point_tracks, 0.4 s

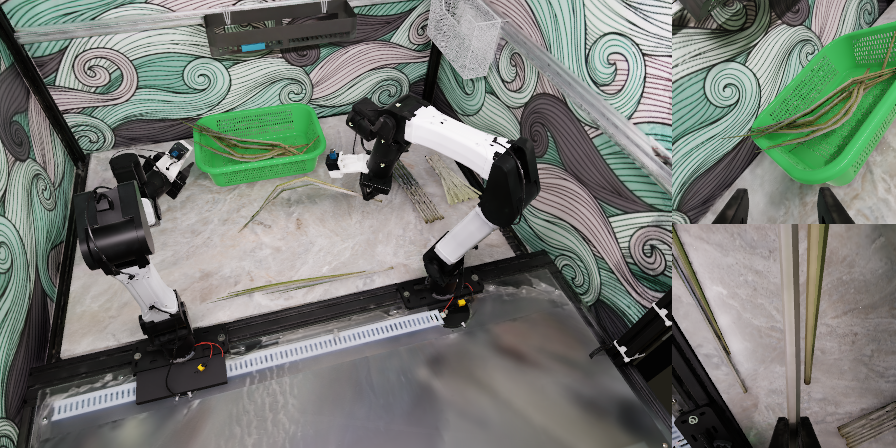R 73 -68 1046, -21 58 79, 14 -78 61, 6. L -380 -157 1113, 30 -60 74, 76 62 20, 41. Camera 929, 0 -66 -75
0: (382.9, 158.9, 0.952)
1: (367.0, 199.0, 1.038)
2: (368.2, 190.7, 1.054)
10: (152.8, 186.7, 1.024)
11: (192.2, 168.4, 1.119)
12: (171.7, 152.3, 1.106)

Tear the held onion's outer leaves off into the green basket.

0: (377.9, 127.6, 0.937)
1: (355.7, 167.8, 1.023)
2: (358.6, 161.0, 1.038)
10: (181.3, 181.0, 1.024)
11: (218.2, 163.2, 1.119)
12: (197.5, 147.0, 1.107)
